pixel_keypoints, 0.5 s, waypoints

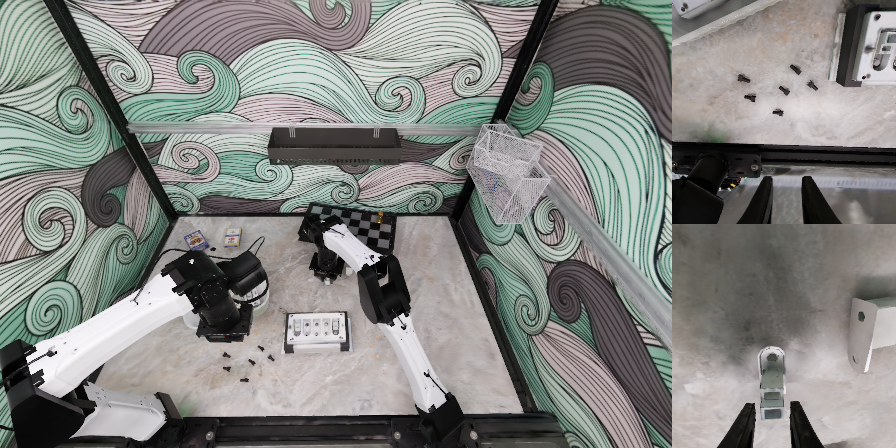R -28 180 972, -2 69 72, 97 17 -15, 25. L -224 252 663, -1 69 73, 100 -2 4, 21. Camera 854, 1 -69 -72

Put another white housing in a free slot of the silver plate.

R491547498489580496494582500 L386630500407667500393669500
